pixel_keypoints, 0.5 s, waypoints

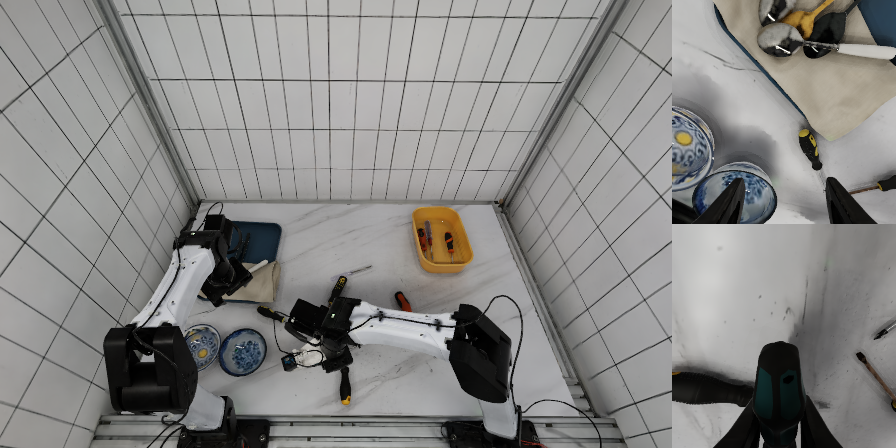R -18 325 812, -11 59 80, -37 -77 52, 28. L -263 174 841, -1 55 84, 71 -59 39, 60. Camera 891, 0 -65 -76

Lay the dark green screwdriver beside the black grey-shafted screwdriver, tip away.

R484694460481723470477712451 L378566502406579504378614499
